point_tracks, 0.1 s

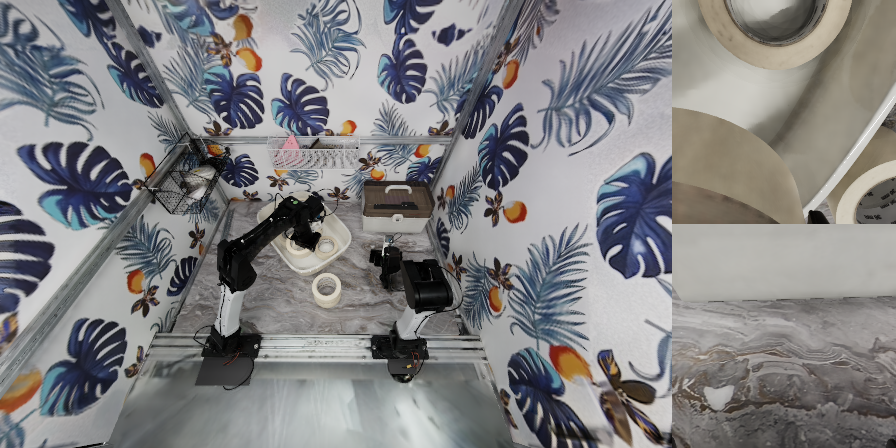R 224 124 996, 7 -38 92, 100 6 -5, 93. L -104 99 872, 12 63 77, 89 28 -37, 22. Camera 891, 0 -64 -77
0: (388.1, 265.0, 0.885)
1: (371.8, 249.9, 0.999)
2: (396.5, 251.6, 0.993)
10: (303.3, 230.4, 0.780)
11: (314.7, 250.0, 0.864)
12: (306.1, 246.7, 0.879)

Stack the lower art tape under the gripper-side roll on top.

0: (388.1, 265.0, 0.885)
1: (371.8, 249.8, 0.999)
2: (396.5, 251.5, 0.993)
10: (306.6, 234.8, 0.741)
11: (316.4, 253.1, 0.832)
12: (312.2, 251.2, 0.840)
